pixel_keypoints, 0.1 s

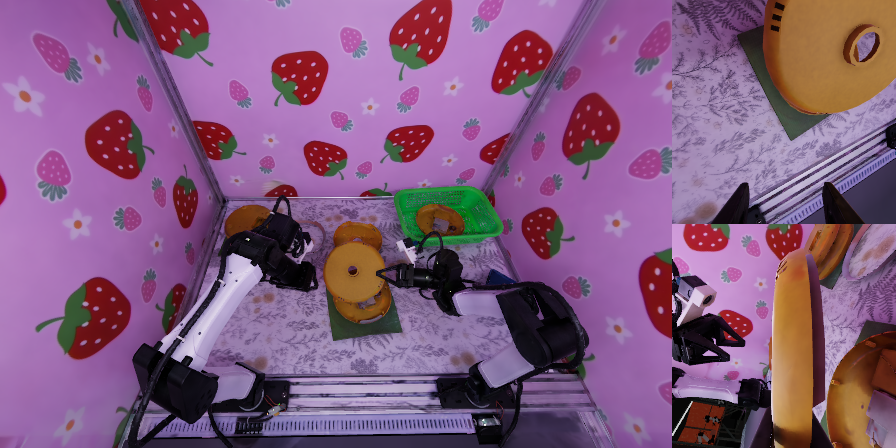R 133 148 804, -98 -7 17, 14 28 95, 17. L -79 160 725, 39 49 78, 89 1 -46, 49. Camera 874, 0 -64 -77

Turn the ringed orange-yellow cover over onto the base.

R587581499546571510544577485 L443556518481588505460573523
